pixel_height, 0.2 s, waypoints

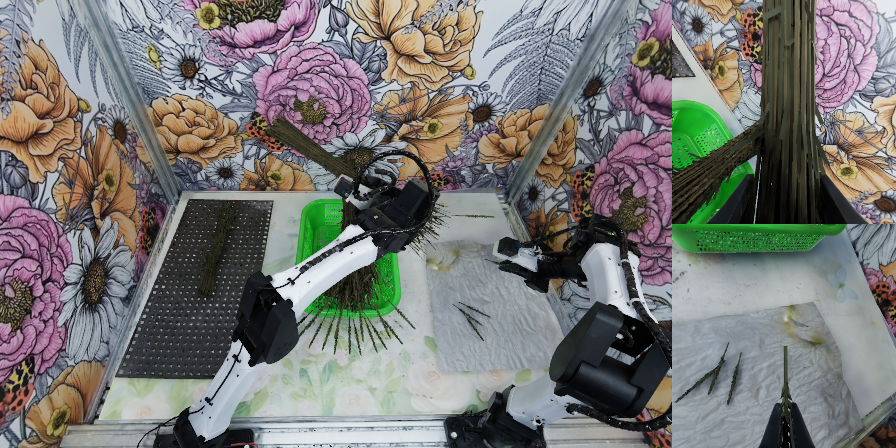R 411 682 466, -47 75 47, 33 -35 88, 6. L 80 560 599, -33 21 92, 52 -77 37, 46. Camera 865, 2 76 65, 100 -2 0

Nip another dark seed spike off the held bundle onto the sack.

R503276152501495496532 L361184314501497502458
